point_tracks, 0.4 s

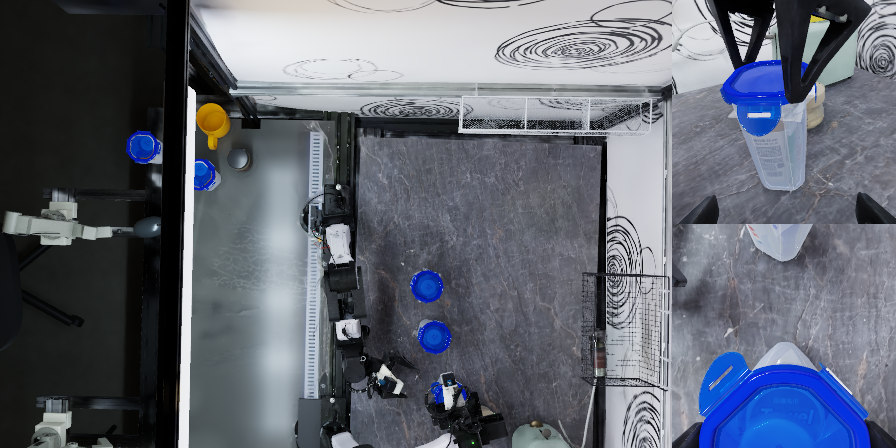R 307 463 1846, -3 -28 96, 97 -25 -4, 86. L 199 430 1887, 92 39 10, -40 91 8, 81. Camera 2016, -1 -2 -100
0: (460.1, 422.4, 1.731)
1: (431.7, 402.2, 1.848)
2: (470.2, 392.8, 1.844)
10: (368.8, 365.5, 1.875)
11: (401.4, 398.2, 1.891)
12: (416.3, 365.2, 1.883)

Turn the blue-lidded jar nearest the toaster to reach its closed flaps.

0: (462.8, 420.9, 1.725)
1: (432.6, 404.9, 1.841)
2: (466.4, 386.4, 1.837)
10: (368.8, 365.5, 1.875)
11: (401.4, 398.1, 1.892)
12: (416.3, 365.3, 1.884)
